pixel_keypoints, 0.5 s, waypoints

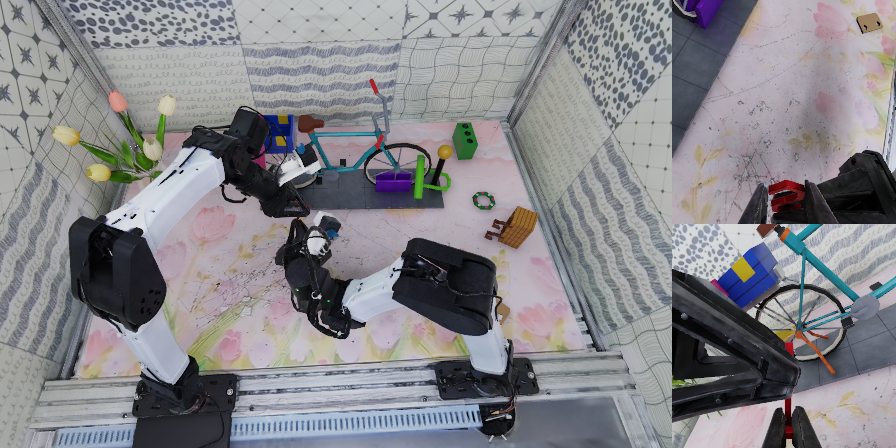R -84 3 823, -22 -79 58, 80 19 57, 3. L -73 -33 801, 64 39 67, 37 60 -71, 21. Camera 858, -1 -51 -86

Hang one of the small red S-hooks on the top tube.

R470573499457500501464502497 L417434491466486485458463499
